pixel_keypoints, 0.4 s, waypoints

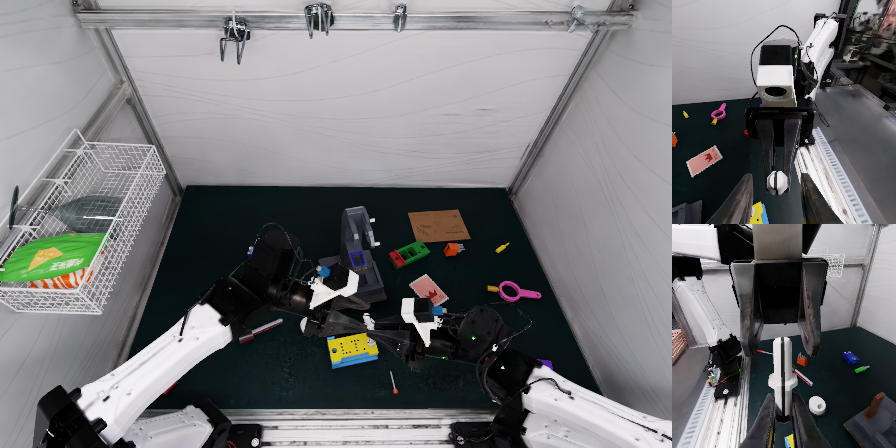R 71 195 651, -98 -13 14, 19 -73 66, 11. L 44 161 618, 95 31 9, -18 75 -64, 40. Camera 877, 1 -64 -77

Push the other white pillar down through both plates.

R604675500537665506539650494 L463607502525658504529615499
